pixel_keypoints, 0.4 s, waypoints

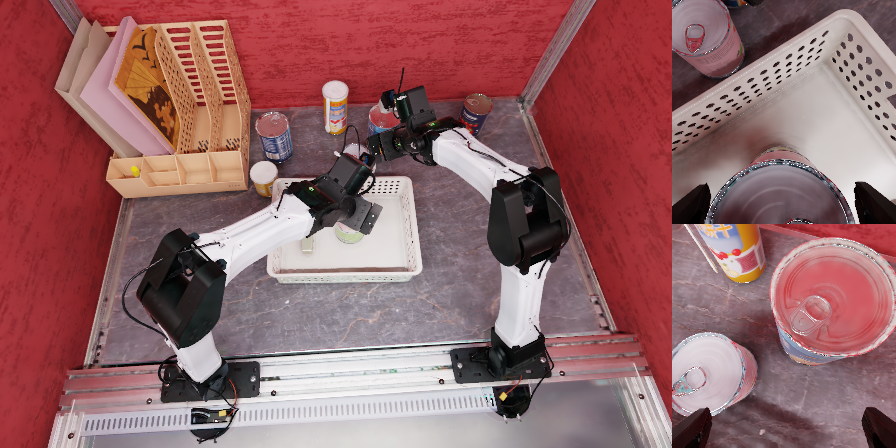R 132 -201 937, -24 -15 96, 92 -35 17, 91. L 42 -42 848, 32 -6 95, 85 47 -25, 90. Camera 853, -1 -46 -89

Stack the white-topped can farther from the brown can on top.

R573375500531391499573369501 L493477433534495443487459445
